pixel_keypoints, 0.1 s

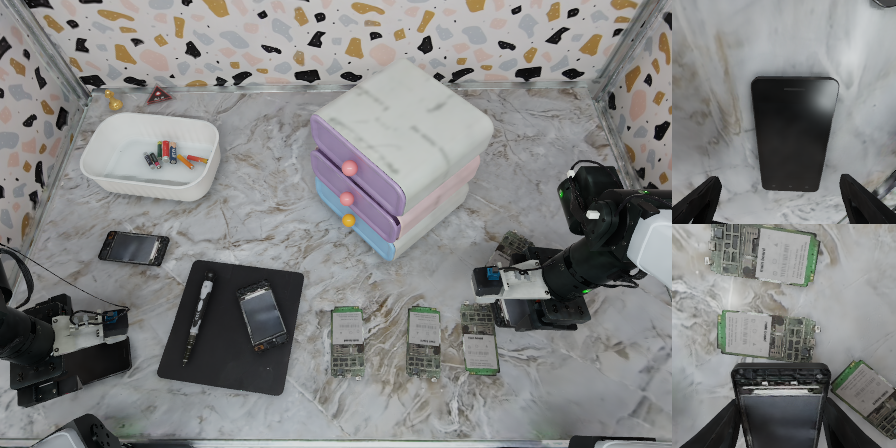R 265 121 634, -26 52 81, -5 -85 53, 56. L -397 199 652, 0 46 89, 33 84 -43, 89. Camera 697, -2 -50 -87

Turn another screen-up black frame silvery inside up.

R748589535711646563704612524 L194680528244763520241655524
